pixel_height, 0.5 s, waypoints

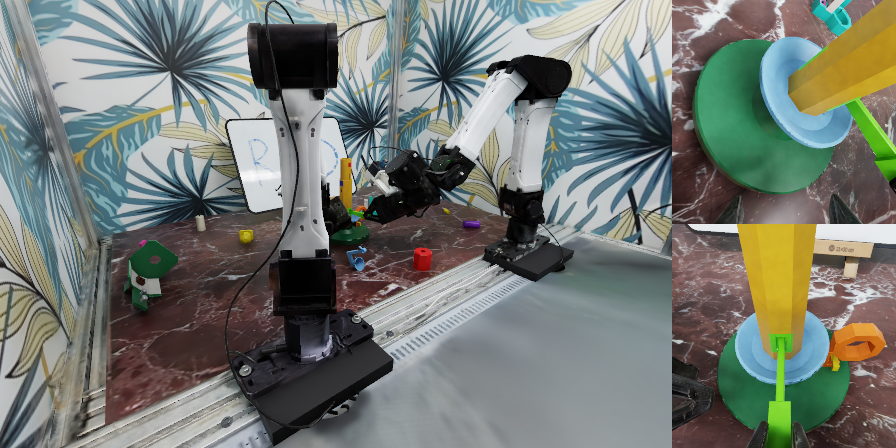R 87 264 737, -62 50 60, 70 1 71, 12. L 6 291 716, 35 57 74, 83 -55 4, 46. Camera 349, 0 36 93, 100 0 0

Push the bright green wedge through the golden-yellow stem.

R365213088494501498497 L339228059500500500499
